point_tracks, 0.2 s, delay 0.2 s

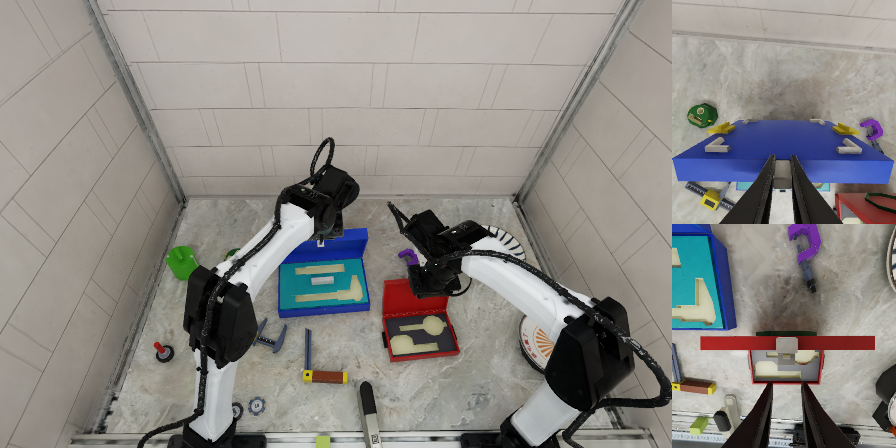R 207 157 838, -3 51 86, 99 -8 8, 28. L -40 12 889, -6 14 99, 100 -6 7, 16. Camera 886, 1 -65 -76
0: (439.1, 270.9, 0.735)
1: (415.0, 292.4, 0.836)
2: (435.1, 290.5, 0.840)
10: (320.4, 221.6, 0.770)
11: (327.0, 228.3, 0.890)
12: (312.4, 229.3, 0.887)

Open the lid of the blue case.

0: (439.2, 270.9, 0.735)
1: (415.2, 292.4, 0.836)
2: (435.0, 290.5, 0.840)
10: (319.5, 205.0, 0.806)
11: (325.4, 212.0, 0.926)
12: (312.2, 212.7, 0.924)
